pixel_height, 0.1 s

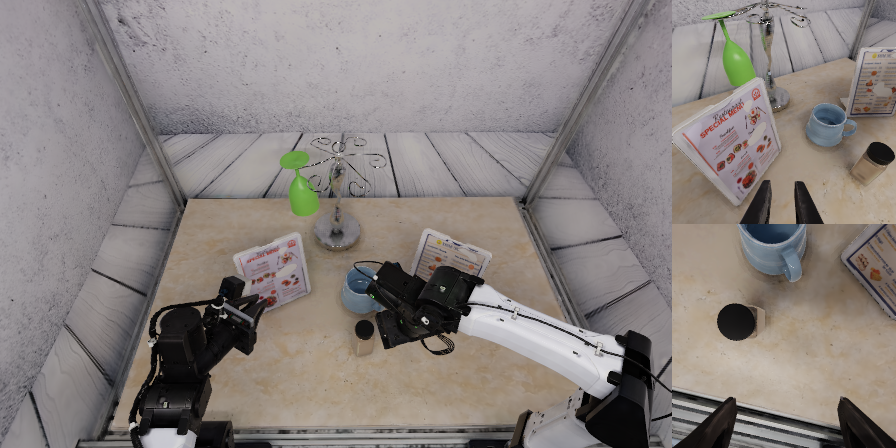R 137 710 339, -5 95 30, 96 -4 27, 72. L -153 661 368, 48 29 83, 87 -1 -49, 15. Camera 903, 0 75 66, 100 0 0

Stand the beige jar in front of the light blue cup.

R403326202502500504501 L258303242500500500500
